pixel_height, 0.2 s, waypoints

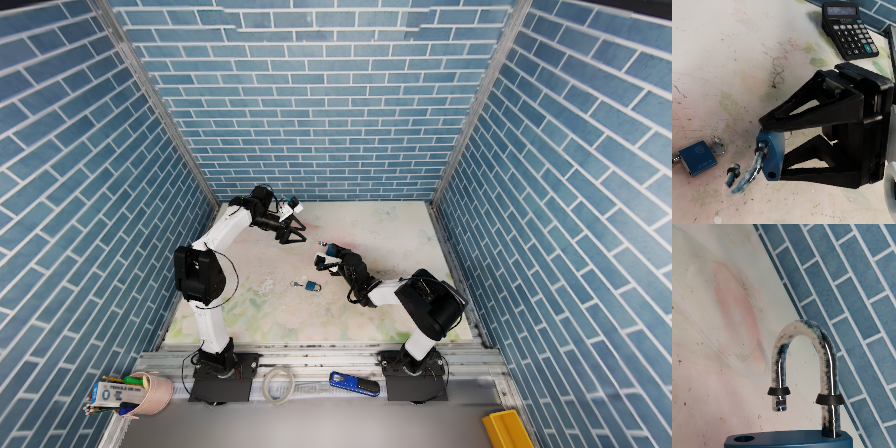R -21 760 498, -50 24 83, 41 -78 47, 45. L -125 667 514, 88 47 -7, 13 -37 -92, 77. Camera 903, 0 77 64, 100 1 0

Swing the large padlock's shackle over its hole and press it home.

R329245182515494508455 L304234232501500500501
